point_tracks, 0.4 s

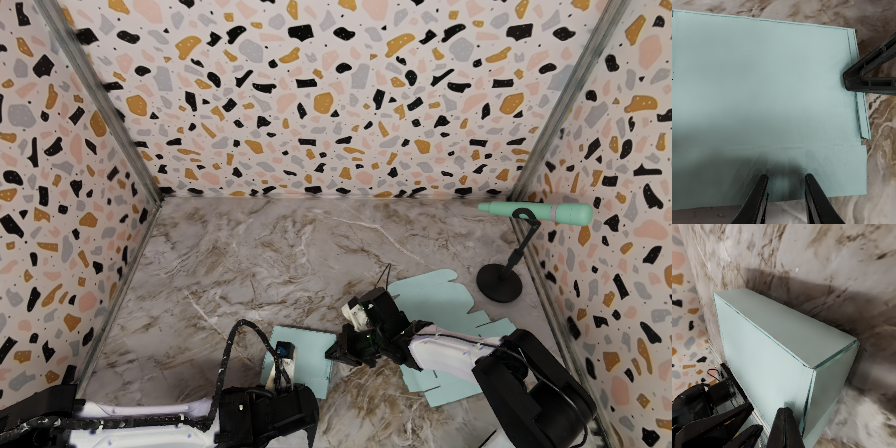R -12 294 809, -77 39 50, 64 53 56, 0. L -87 351 762, 23 8 97, 97 1 -23, 24. Camera 859, -1 -65 -76
0: (374.2, 341.9, 0.748)
1: (327.7, 352.5, 0.803)
2: (333.4, 355.4, 0.814)
10: (272.3, 413.1, 0.645)
11: (304.9, 389.8, 0.757)
12: (285.4, 387.3, 0.767)

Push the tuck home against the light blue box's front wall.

0: (375.1, 344.2, 0.750)
1: (329.8, 355.6, 0.807)
2: (335.6, 358.6, 0.818)
10: (273.8, 414.8, 0.653)
11: (304.3, 391.9, 0.766)
12: (285.0, 389.5, 0.775)
